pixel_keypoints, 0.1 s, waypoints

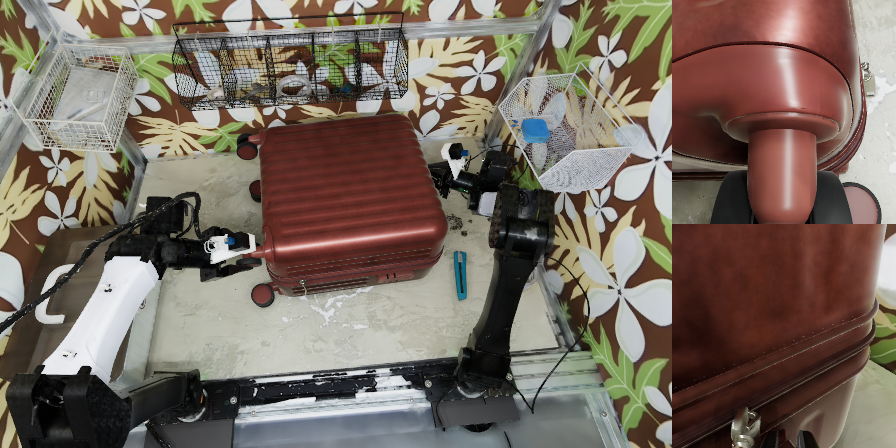R 245 -151 1005, -87 -35 35, 48 -74 46, 8. L -195 69 778, 69 10 72, 14 95 -27, 46. Camera 888, -2 -53 -85

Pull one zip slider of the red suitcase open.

R621408549579392539582385536 L356544500410555508410541492
